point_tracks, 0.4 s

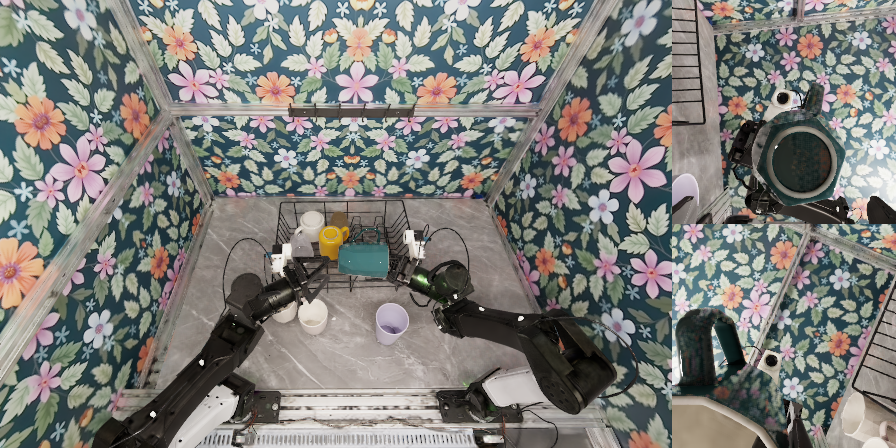R 100 87 745, -90 -42 11, -2 28 96, 11. L -28 109 701, 85 -41 31, 3 -56 -83, 95. Camera 899, 0 -63 -77
0: (420.5, 280.2, 0.732)
1: (376.8, 258.0, 0.730)
2: (375.0, 260.0, 0.760)
10: (277.4, 295.1, 0.663)
11: (324.1, 258.9, 0.653)
12: (324.1, 279.9, 0.749)

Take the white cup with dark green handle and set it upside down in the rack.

0: (420.3, 280.4, 0.734)
1: (376.3, 258.5, 0.738)
2: (375.2, 259.8, 0.757)
10: (277.5, 296.0, 0.655)
11: (325.3, 261.7, 0.635)
12: (327.3, 281.7, 0.732)
